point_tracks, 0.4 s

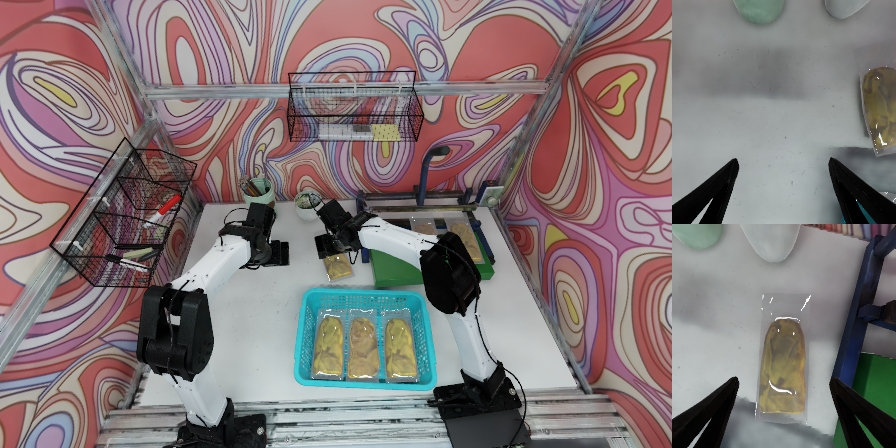R 0 67 981, -18 20 96, 95 -23 22, 92. L -199 101 914, -2 28 96, 100 -6 4, 92. Camera 880, -1 -66 -75
0: (343.6, 239.7, 0.865)
1: (318.6, 250.2, 0.968)
2: (352.7, 241.4, 0.993)
10: (258.4, 250.4, 0.799)
11: (286.8, 257.5, 0.916)
12: (247.8, 260.2, 0.912)

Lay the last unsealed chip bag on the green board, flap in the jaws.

0: (342.2, 243.5, 0.879)
1: (318.9, 253.9, 0.985)
2: (352.8, 245.2, 1.006)
10: (258.5, 250.4, 0.799)
11: (286.9, 257.5, 0.916)
12: (247.9, 260.2, 0.912)
